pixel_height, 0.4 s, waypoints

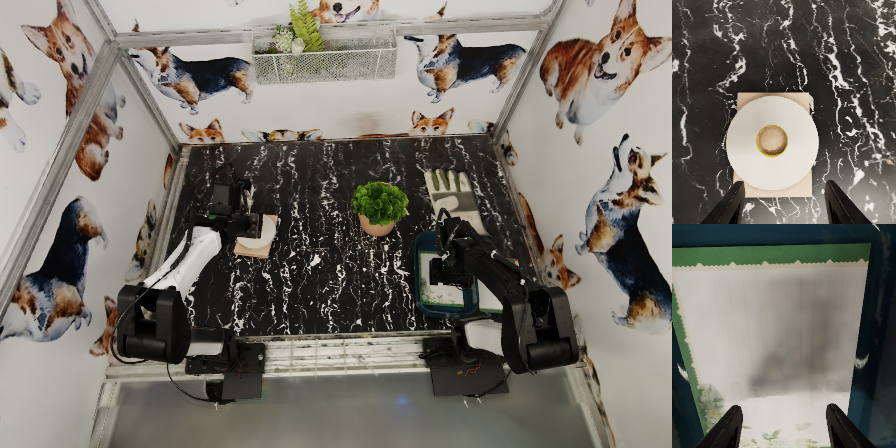R 280 948 386, 5 99 12, 99 -4 -11, 58. L -262 852 522, 8 83 55, 99 0 -14, 55. Camera 983, -2 86 52, 100 3 0

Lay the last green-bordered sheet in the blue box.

R469264109508488503499 L250223131500500500501
